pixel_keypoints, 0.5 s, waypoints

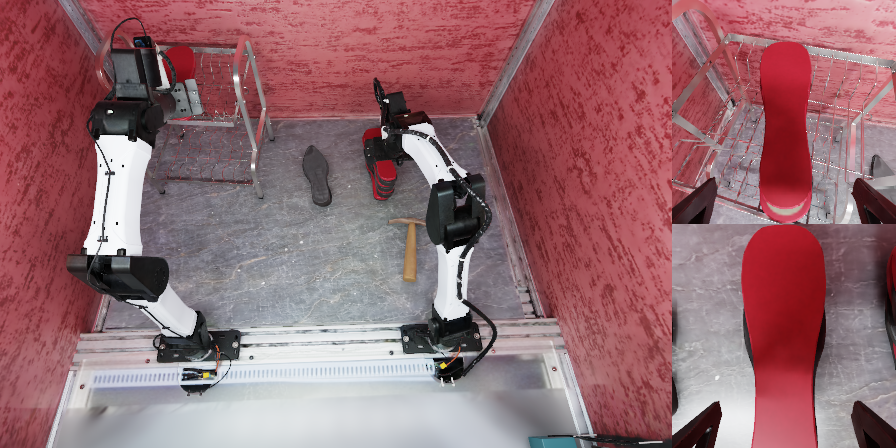R 147 -198 1041, -7 8 99, 99 -11 7, 94. L -360 -278 777, -17 -46 87, 98 -17 11, 94. Camera 955, 1 -46 -89

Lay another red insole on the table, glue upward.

R552392412510378384547405434 L331325562369305553315316553
